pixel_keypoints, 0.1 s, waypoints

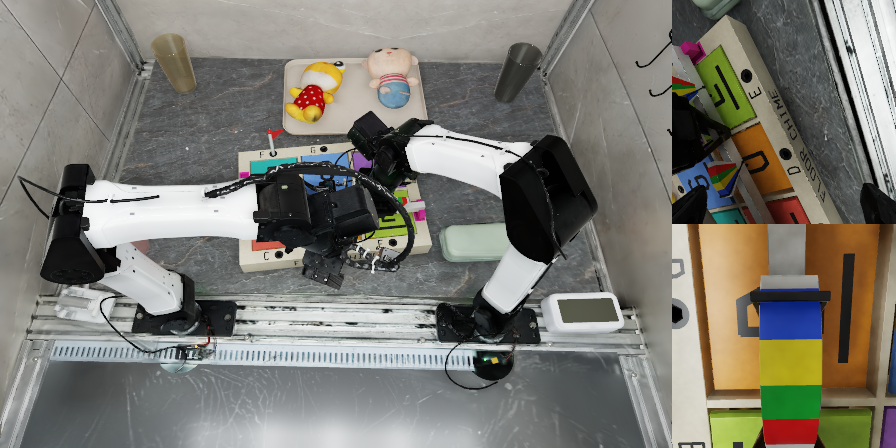R 59 -27 873, -27 46 85, -11 -89 45, 14. L 18 43 728, 32 21 92, -35 93 -9, 92. Camera 840, 1 -45 -89

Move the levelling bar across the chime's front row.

R546437506526488510525476502 L487516499499581499522489500
